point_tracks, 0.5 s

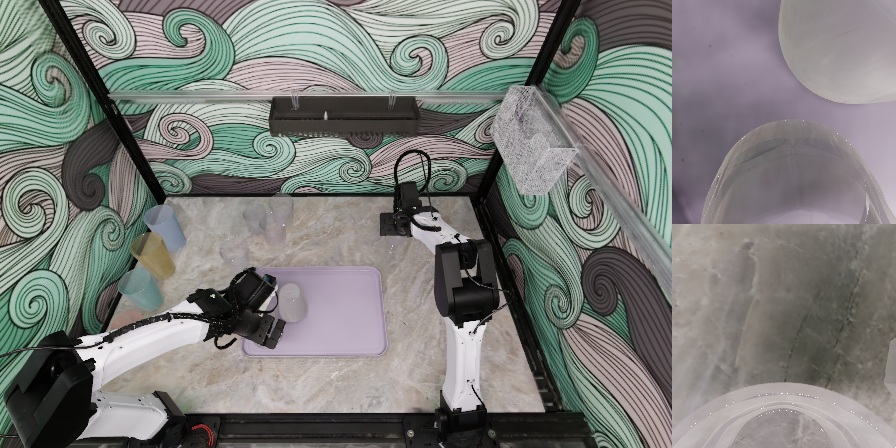R 192 7 1047, 1 8 100, 100 1 -1, 82. L -185 255 846, 15 37 92, 92 28 -26, 96. Camera 877, -1 -65 -76
0: (405.5, 223.3, 0.927)
1: (381.5, 226.2, 1.047)
2: (414.7, 226.4, 1.046)
10: (242.6, 321.1, 0.736)
11: (282.3, 334.6, 0.831)
12: (242.0, 317.9, 0.861)

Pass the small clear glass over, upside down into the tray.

0: (405.4, 218.6, 0.879)
1: (377.1, 221.2, 0.992)
2: (405.4, 226.7, 1.002)
10: (233.1, 303.0, 0.706)
11: (282.6, 316.8, 0.790)
12: (242.3, 304.3, 0.834)
